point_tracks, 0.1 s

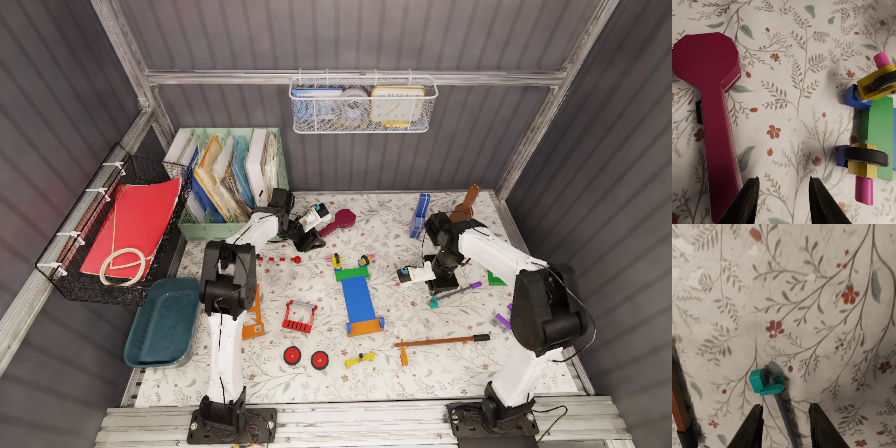R 271 179 910, -8 65 75, -11 -76 65, 31. L -54 51 1017, 66 27 70, 42 64 -65, 33. Camera 894, 0 -63 -78
0: (445.2, 263.3, 0.820)
1: (433.9, 295.0, 0.894)
2: (428.5, 279.3, 0.926)
10: (290.5, 230.2, 0.934)
11: (322.5, 245.8, 1.000)
12: (316.0, 234.5, 1.035)

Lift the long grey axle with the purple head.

0: (454.1, 264.6, 0.814)
1: (444.2, 294.4, 0.893)
2: (435.7, 278.8, 0.923)
10: (290.5, 230.2, 0.934)
11: (322.5, 245.7, 1.000)
12: (316.1, 234.5, 1.034)
